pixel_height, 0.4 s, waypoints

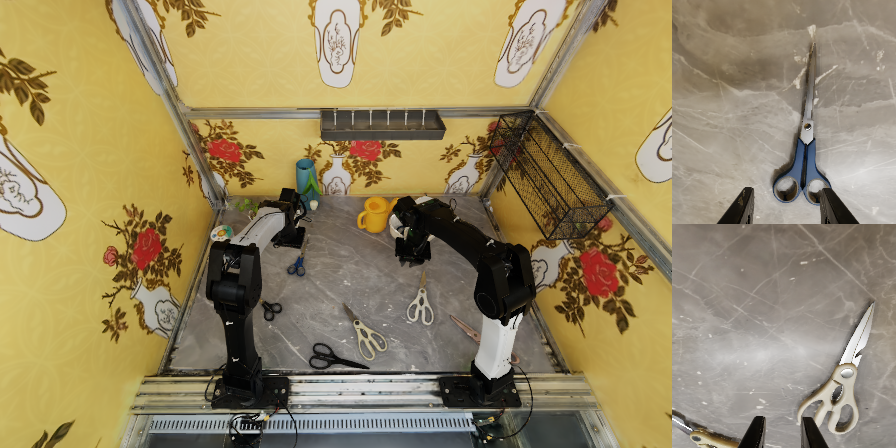R 219 772 469, -3 100 -1, 99 3 -15, 20. L -159 792 560, 2 97 23, 98 3 -18, 39. Camera 888, -1 77 63, 100 1 0

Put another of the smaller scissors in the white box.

R404272134502479498501 L297249086471507503499
